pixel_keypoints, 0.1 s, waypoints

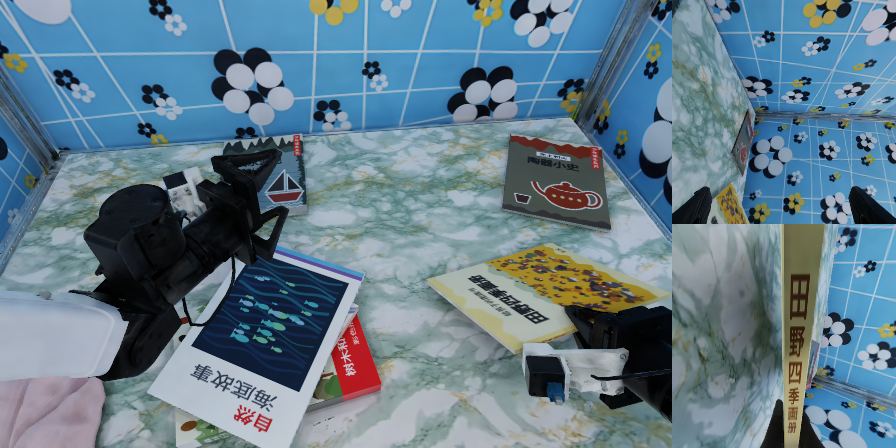R 287 110 485, -18 -31 93, -13 -93 -33, 6. L -78 -47 519, 58 -59 57, 0 -69 -72, 93. Camera 542, -3 -65 -76

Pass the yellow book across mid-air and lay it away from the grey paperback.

R834739506739647502739627505 L372538517437401525445505520
